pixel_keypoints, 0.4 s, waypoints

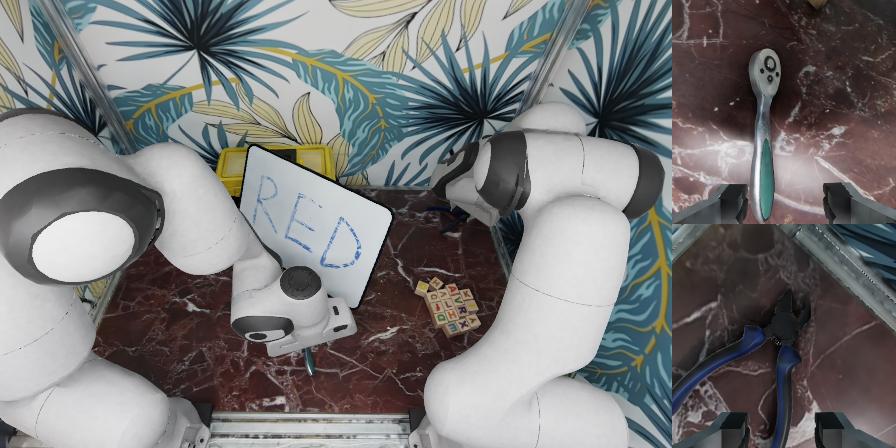R 386 -32 1079, -2 60 80, 69 59 -42, 36. L -52 282 819, 3 65 76, 96 -23 15, 44. Camera 882, 2 -62 -79

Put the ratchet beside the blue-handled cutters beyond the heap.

R642450390616487398639501399 L424587499444620502420628502
